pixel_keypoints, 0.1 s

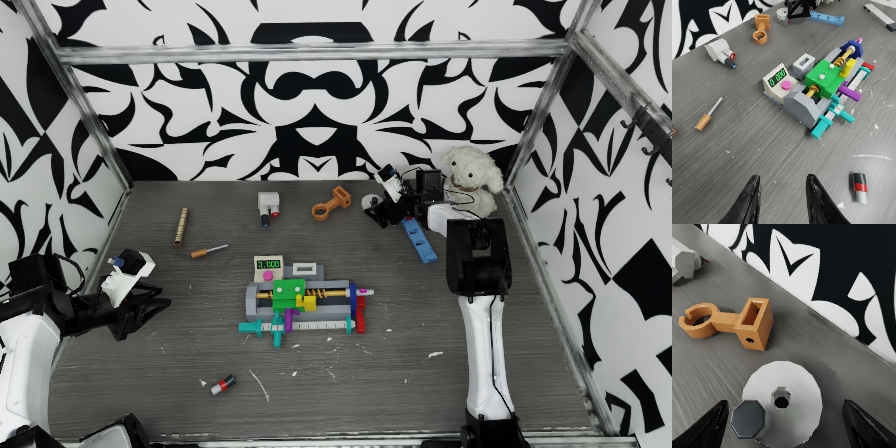R 118 -60 1113, -64 -12 76, 66 -58 47, 84. L -332 138 750, 60 -6 80, 67 57 -47, 30. Camera 861, 0 -64 -77

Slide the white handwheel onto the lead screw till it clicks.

R572475508527488507551455510 L255632500332625498317596502
